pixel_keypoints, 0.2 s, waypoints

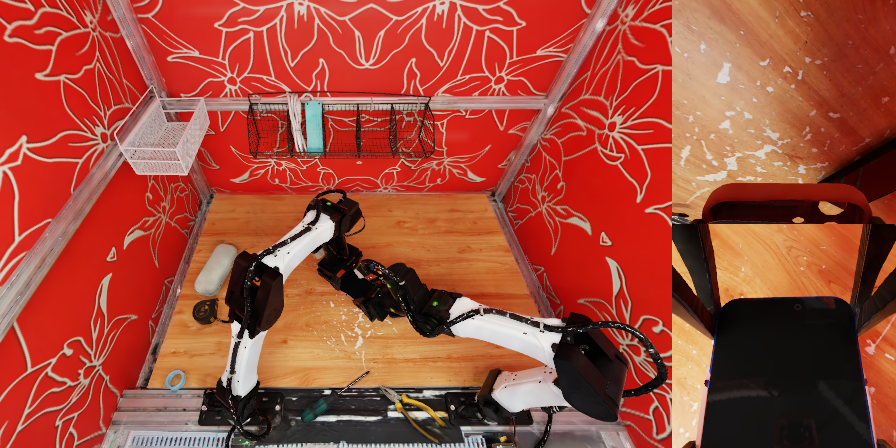R 80 186 832, -56 3 83, 65 -60 46, 75. L 25 149 862, 22 73 65, 66 -60 46, 71. Camera 879, 0 -64 -77

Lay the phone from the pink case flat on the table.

R564620502526620515539598492 L500532491518562488499591493
